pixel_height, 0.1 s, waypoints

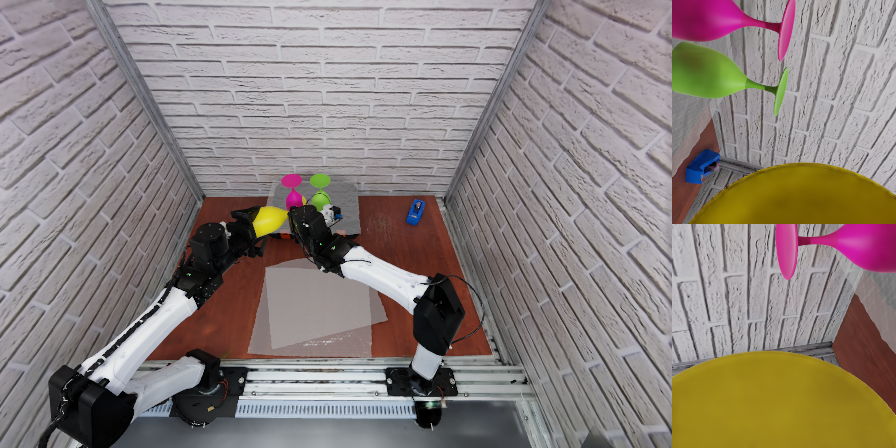R -119 579 518, -44 26 86, 7 96 -25, 13. L -214 588 477, 38 23 90, -8 -96 27, 94. Camera 891, 1 78 63, 100 -1 0

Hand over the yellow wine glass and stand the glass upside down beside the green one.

R294211312499499501487 L244219305501485502499
